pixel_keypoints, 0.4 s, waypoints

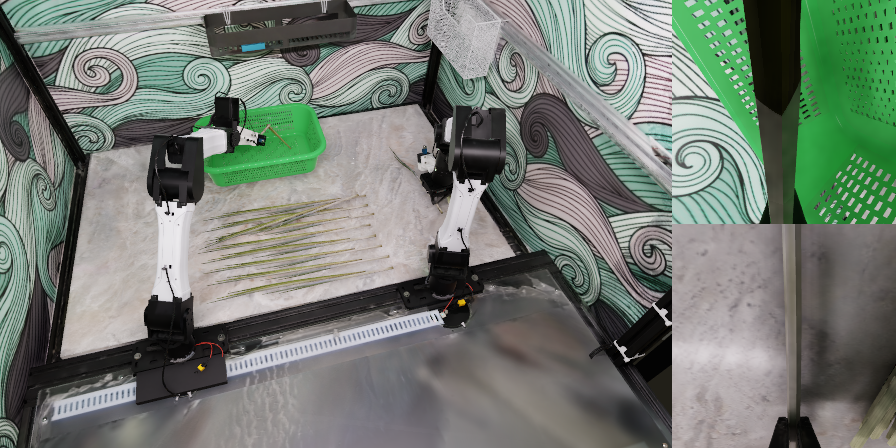R 277 -66 1254, -3 62 79, 94 -26 24, 6. L -334 -276 1326, -32 -28 90, -22 95 22, 2. Camera 929, 0 -66 -75

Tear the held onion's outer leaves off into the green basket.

R608421499597469498603467497 L391369504387366503387360504
